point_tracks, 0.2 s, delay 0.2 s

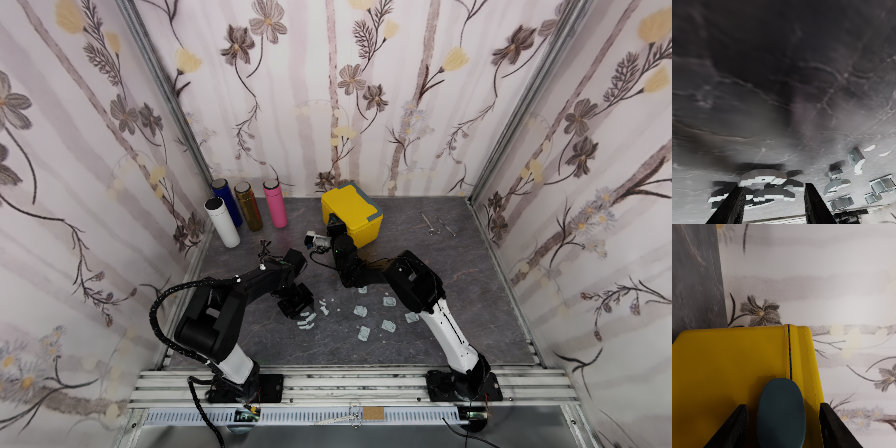R -11 -11 1010, -20 -76 62, 1 -63 -78, 50. L -98 289 891, 35 69 63, 75 -61 25, 41. Camera 897, 1 -63 -77
0: (339.7, 247.5, 0.937)
1: (333.0, 226.9, 1.038)
2: (332.9, 214.9, 0.983)
10: (289.2, 292.8, 0.815)
11: (313.3, 306.0, 0.899)
12: (298.8, 318.9, 0.883)

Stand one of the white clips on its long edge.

0: (339.7, 247.5, 0.937)
1: (333.0, 227.0, 1.038)
2: (333.0, 214.9, 0.983)
10: (290.9, 294.3, 0.812)
11: (314.8, 307.4, 0.896)
12: (300.4, 320.3, 0.880)
